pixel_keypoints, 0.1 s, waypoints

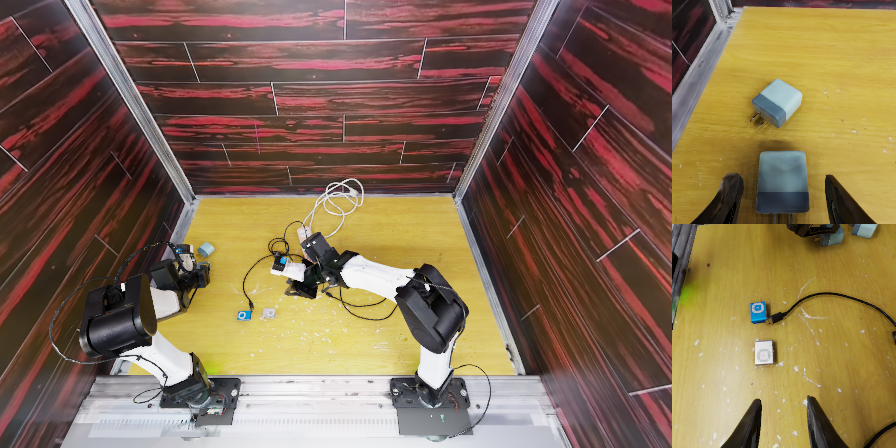R -136 187 840, -73 42 54, 8 -73 67, 34. L -468 148 970, -7 -30 95, 100 -6 5, 59. Camera 891, -1 -63 -78

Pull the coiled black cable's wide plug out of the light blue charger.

R489579469458596492464576481 L344594461373565466351568467
